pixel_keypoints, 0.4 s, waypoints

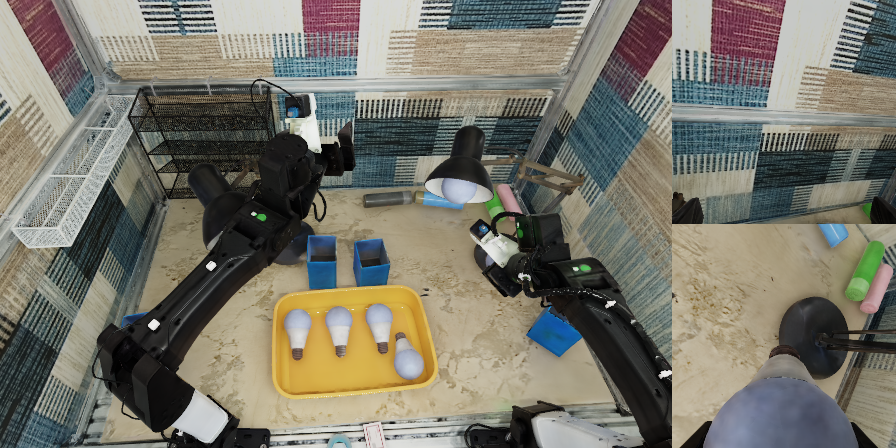R 351 82 805, 6 0 100, 71 -70 -4, 64. L -19 -171 692, 26 -76 59, 95 8 -31, 86. Camera 886, 0 -65 -76

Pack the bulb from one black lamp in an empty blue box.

R743585444701600450739582441 L534509639566443646513428593
